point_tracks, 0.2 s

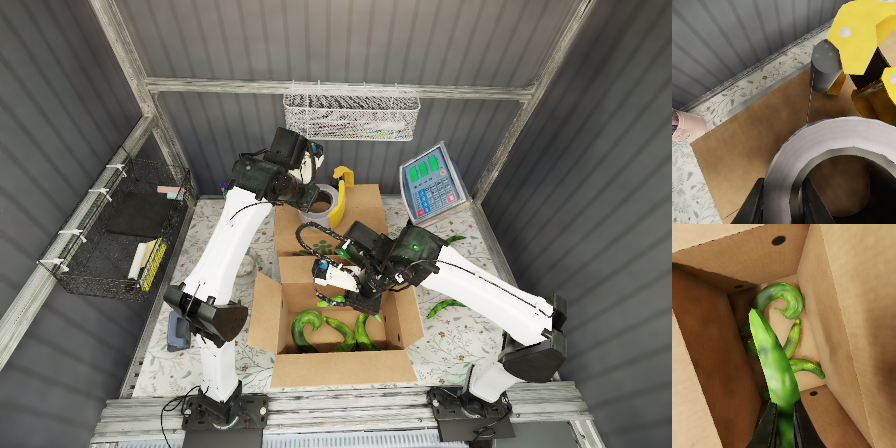R 32 167 667, -36 51 78, 23 -76 61, 13. L -78 -72 750, 20 4 98, 87 45 -19, 27. Camera 897, 3 -63 -77
0: (375.7, 279.1, 0.574)
1: (349.1, 305.9, 0.657)
2: (352.1, 292.4, 0.677)
10: (287.7, 187.9, 0.633)
11: (312.9, 199.4, 0.746)
12: (296.8, 191.2, 0.755)

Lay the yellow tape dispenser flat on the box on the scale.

0: (373.5, 282.4, 0.581)
1: (346.7, 318.6, 0.651)
2: (352.6, 288.8, 0.696)
10: (287.7, 187.3, 0.629)
11: (317.3, 200.7, 0.740)
12: (292.6, 188.0, 0.754)
